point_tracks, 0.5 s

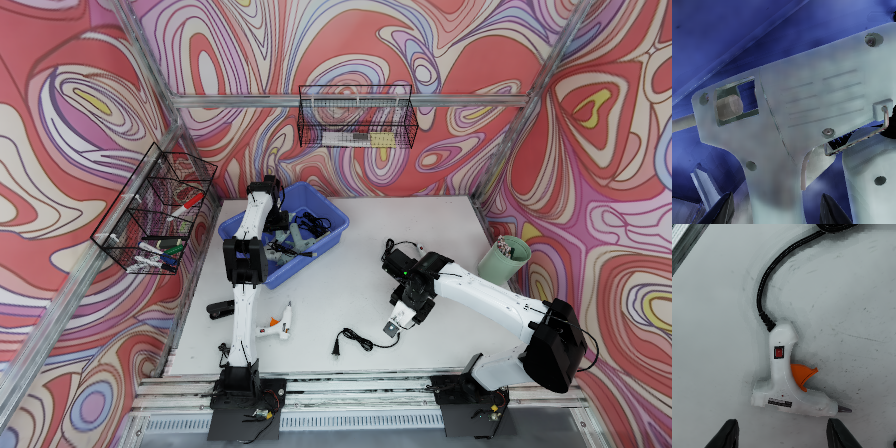R 204 255 793, 1 63 78, -75 -52 42, 51. L -217 28 1042, 3 54 84, 100 -9 2, 52. Camera 886, 0 -63 -77
0: (415.7, 294.3, 0.700)
1: (417.2, 320.3, 0.778)
2: (396.3, 304.4, 0.808)
10: (271.5, 213.5, 0.940)
11: (288.2, 230.6, 1.043)
12: (269.2, 232.4, 1.041)

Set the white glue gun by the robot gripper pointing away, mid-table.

0: (415.9, 294.6, 0.699)
1: (417.6, 320.7, 0.777)
2: (396.8, 304.8, 0.807)
10: (271.2, 213.2, 0.937)
11: (288.1, 230.2, 1.040)
12: (269.0, 232.0, 1.038)
